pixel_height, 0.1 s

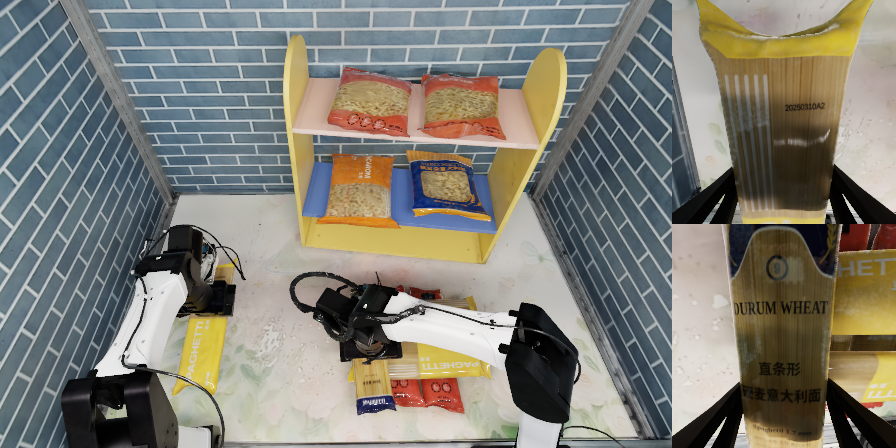R 69 804 325, 9 98 20, 100 -9 3, 75. L -275 755 397, -1 97 24, 100 0 2, 79. Camera 882, 0 77 64, 100 1 0

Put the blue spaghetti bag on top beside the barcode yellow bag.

R401335107504494509489 L212308127500500500490
